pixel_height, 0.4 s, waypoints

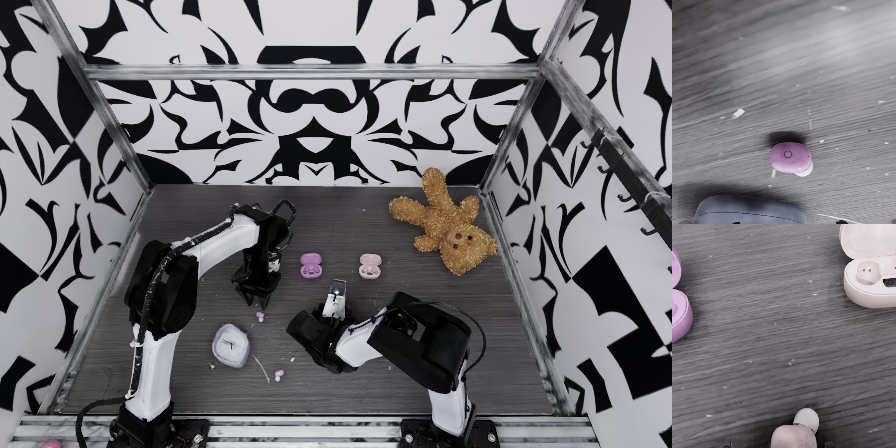R 7 864 416, 13 49 86, 98 5 -18, 37. L -192 833 404, -8 94 -34, 95 -3 -31, 38. Camera 891, 1 78 62, 100 -1 0

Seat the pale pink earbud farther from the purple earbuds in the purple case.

R340303016498504496499 L257303057500500500499
